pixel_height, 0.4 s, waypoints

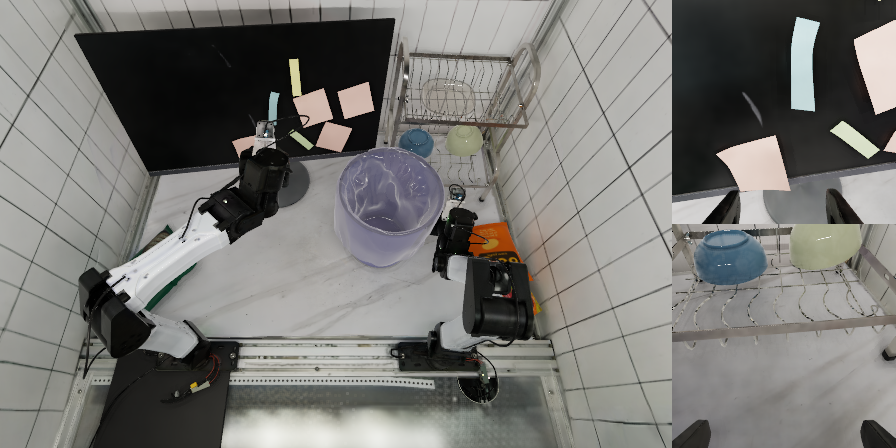R 315 870 527, 13 42 90, 99 1 -15, 93. L -158 624 532, -12 28 95, 98 18 7, 51. Camera 955, 0 88 48, 100 0 0

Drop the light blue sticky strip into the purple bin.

L278128381493492518499
